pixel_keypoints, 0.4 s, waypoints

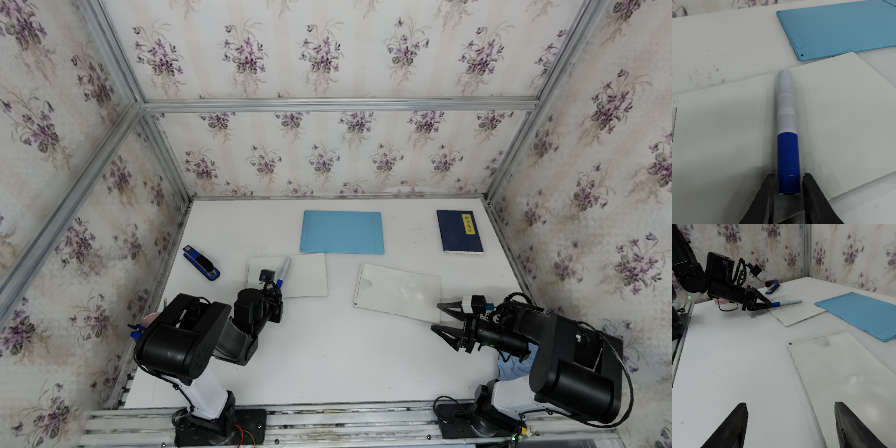R 261 237 814, -91 -23 36, 42 -62 66, 60. L -180 201 951, 20 -34 92, 97 20 -14, 17. Camera 882, 2 -65 -76

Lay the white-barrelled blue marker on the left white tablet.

R653664500599661497605619503 L423639506445605505437601504
